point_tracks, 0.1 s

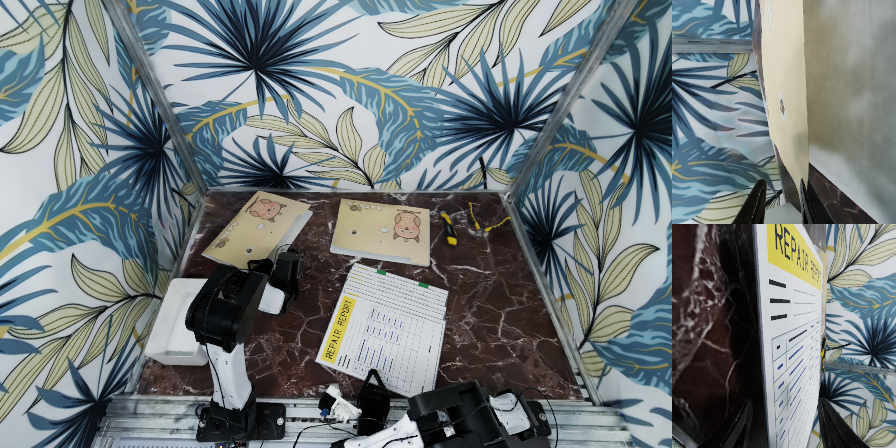R 84 375 772, 11 -49 87, 12 -86 -50, 51. L -248 128 972, -67 -29 68, 28 76 59, 26. Camera 896, -1 -62 -79
0: (370.6, 433.9, 0.668)
1: (368.8, 389.9, 0.790)
2: (374.1, 371.8, 0.755)
10: (275.2, 283.1, 0.890)
11: (256.7, 271.8, 0.986)
12: (250.1, 261.4, 0.958)

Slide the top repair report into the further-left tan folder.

0: (370.7, 433.8, 0.668)
1: (368.8, 389.9, 0.790)
2: (374.1, 371.8, 0.755)
10: (275.2, 283.4, 0.889)
11: (254.8, 269.2, 0.977)
12: (252.0, 264.7, 0.965)
